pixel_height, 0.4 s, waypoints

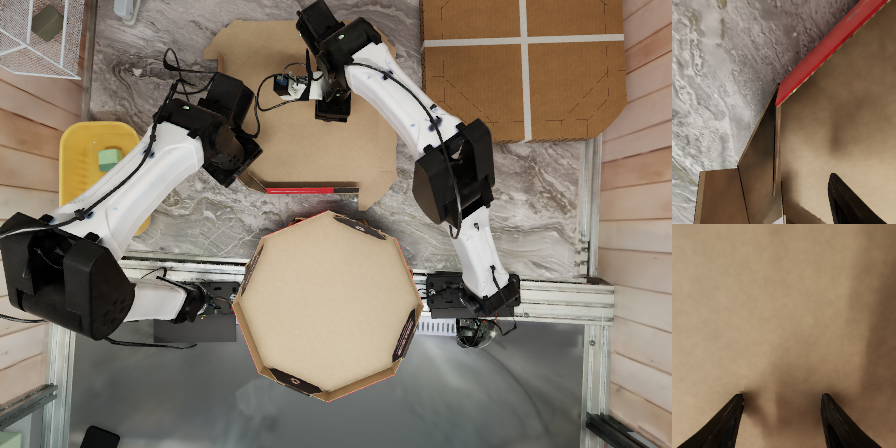R -22 724 275, -20 98 1, 3 0 100, 59. L -205 705 141, -4 100 -1, 69 3 72, 56. Camera 739, 0 100 2, 100 0 0

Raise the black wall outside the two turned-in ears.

R326108001498501500501 L248159039500500496501
